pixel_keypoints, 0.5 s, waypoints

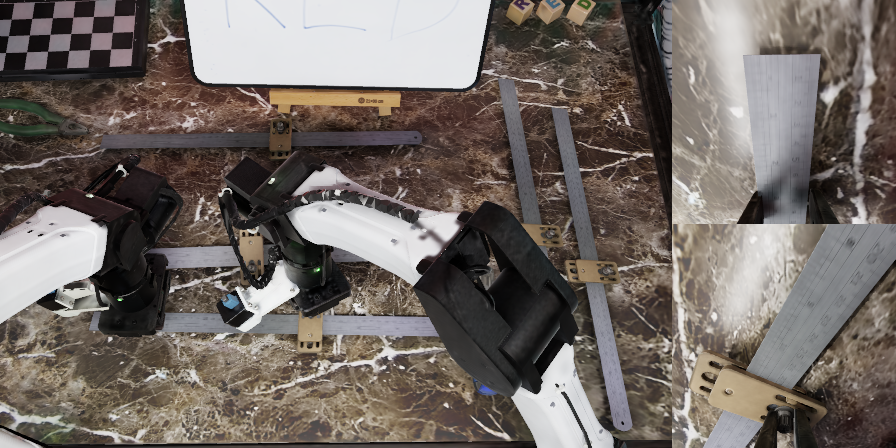R -31 107 838, 3 60 80, -48 -70 53, 8. L -243 125 834, -1 52 86, 2 -86 52, 27. Camera 839, 2 -38 -93

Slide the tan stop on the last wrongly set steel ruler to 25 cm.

R452549494461636496454618491 L291582501316633492313653509
